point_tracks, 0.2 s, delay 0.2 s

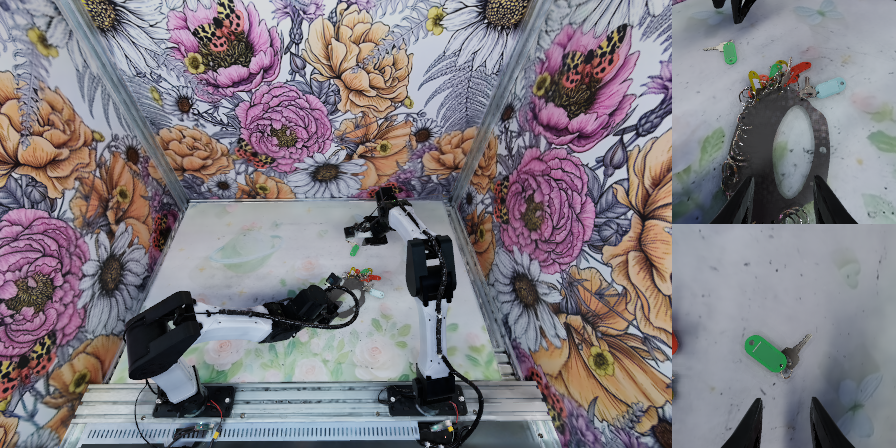R 99 54 1026, -41 40 82, -20 -92 35, 33. L -7 229 867, 53 -6 84, 73 53 -42, 40. Camera 885, 0 -65 -76
0: (381.7, 225.9, 0.927)
1: (365.4, 246.1, 1.017)
2: (362.0, 232.2, 1.035)
10: (309.6, 312.7, 0.766)
11: (341.2, 306.3, 0.854)
12: (326.7, 293.5, 0.880)

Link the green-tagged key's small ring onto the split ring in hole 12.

0: (383.7, 229.6, 0.944)
1: (367.4, 247.9, 1.037)
2: (361.3, 234.3, 1.047)
10: (319.2, 314.1, 0.776)
11: (349.4, 313.1, 0.862)
12: (336.7, 298.5, 0.890)
